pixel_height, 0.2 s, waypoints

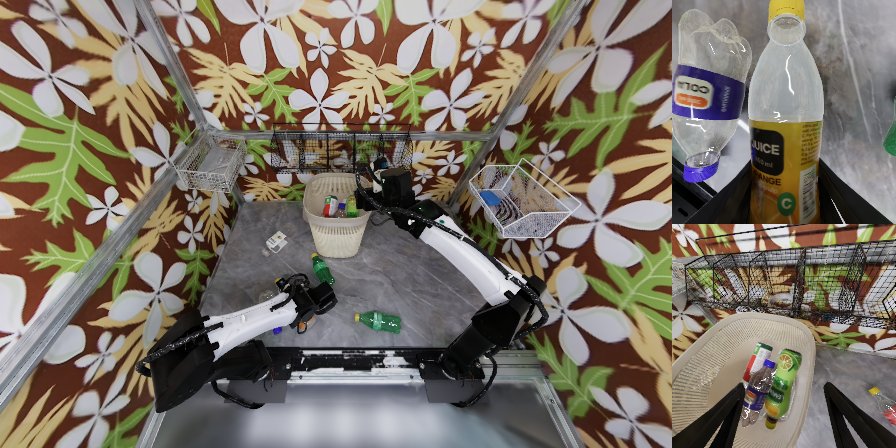R 106 455 504, -31 43 85, 95 11 29, 81. L -137 751 215, -26 92 30, 75 0 66, 54. Camera 797, 0 78 63, 100 0 0

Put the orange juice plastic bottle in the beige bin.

R378189354497493493505 L296303094502505499460
